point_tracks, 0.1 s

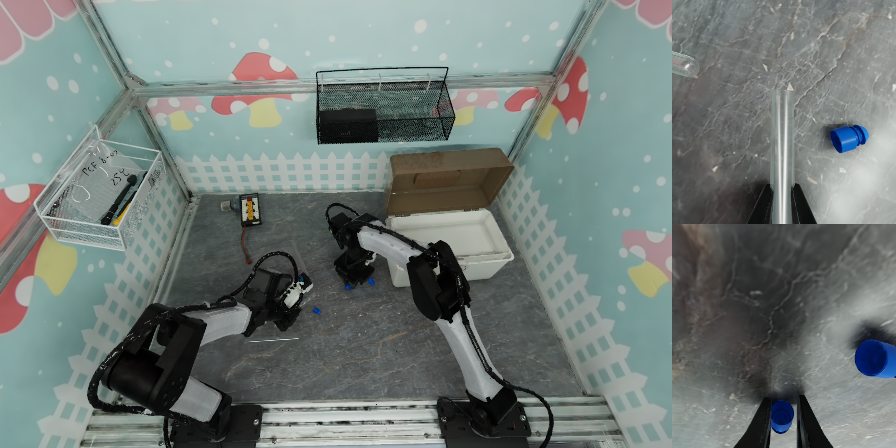R 43 179 969, -10 71 70, 77 50 -40, 14. L -114 241 921, 42 22 88, 66 59 -47, 13. Camera 884, -1 -62 -78
0: (356.0, 258.2, 0.886)
1: (346.0, 280.4, 0.976)
2: (354.9, 286.9, 0.963)
10: (270.5, 309.1, 0.815)
11: (299.4, 312.9, 0.913)
12: (292.4, 304.6, 0.929)

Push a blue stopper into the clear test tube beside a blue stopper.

0: (356.2, 256.6, 0.878)
1: (348.9, 280.4, 0.967)
2: (354.2, 284.1, 0.959)
10: (269.8, 307.9, 0.805)
11: (297.8, 310.6, 0.905)
12: (293.6, 305.5, 0.915)
